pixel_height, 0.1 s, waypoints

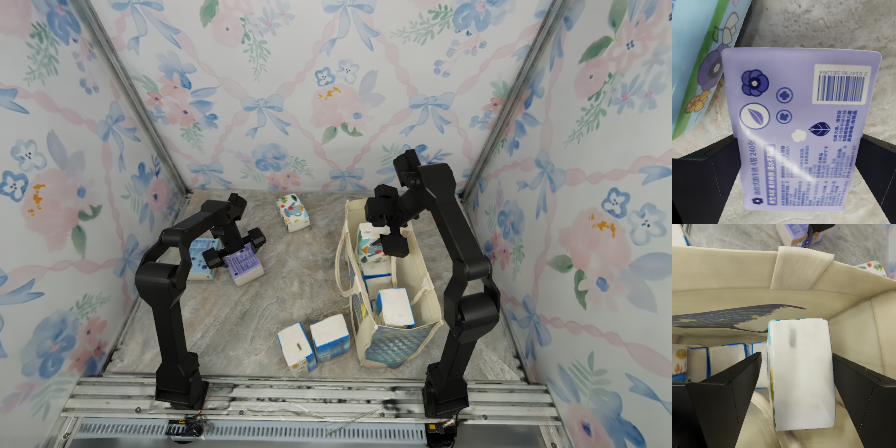R 107 601 466, -45 89 13, -5 -17 98, 60. L -307 826 524, -1 100 1, 83 0 56, 80. Camera 867, 1 77 63, 100 -1 0

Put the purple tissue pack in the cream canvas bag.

R376230281513491497499 L239257056500500500459
